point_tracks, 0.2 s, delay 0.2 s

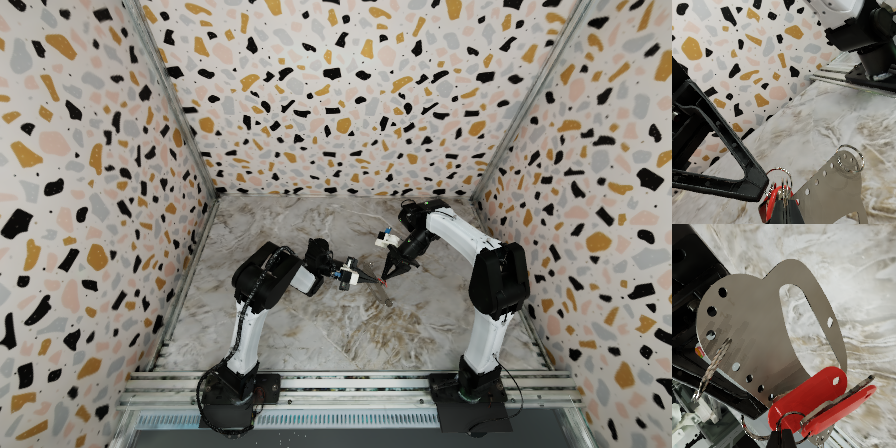R 146 153 820, -59 75 29, 70 30 65, 2. L 110 168 823, 95 26 -19, -28 96 -7, 2. Camera 874, 3 -64 -76
0: (413.0, 246.2, 0.785)
1: (383.4, 275.1, 0.813)
2: (387.6, 276.4, 0.827)
10: (334.7, 269.0, 0.846)
11: (372.0, 284.3, 0.822)
12: (374.0, 277.2, 0.824)

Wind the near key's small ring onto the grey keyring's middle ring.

0: (411.8, 249.1, 0.787)
1: (382.3, 277.7, 0.815)
2: (386.3, 278.9, 0.828)
10: (334.7, 269.3, 0.848)
11: (372.0, 284.6, 0.824)
12: (373.8, 278.1, 0.826)
